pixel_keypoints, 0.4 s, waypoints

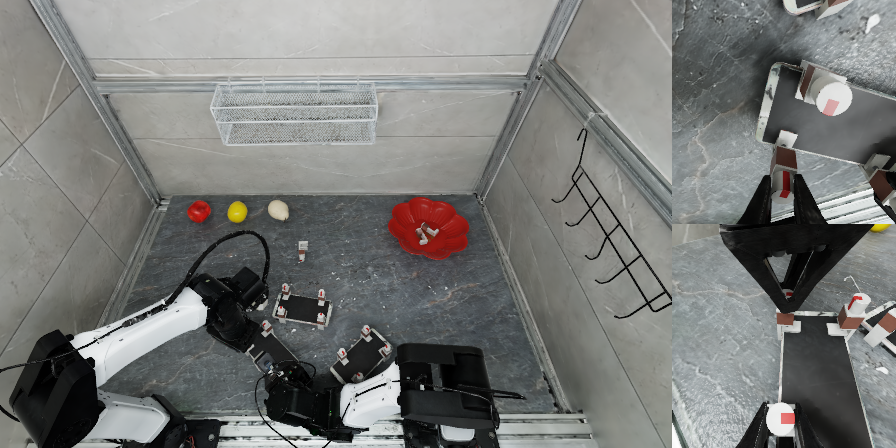R -151 350 785, -64 -11 76, 66 -59 47, 17. L -225 284 812, 1 63 78, 89 35 -29, 14. Camera 879, 0 -65 -76

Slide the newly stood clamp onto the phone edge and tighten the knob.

R464765508433731514440721503 L396647508411681507403675502
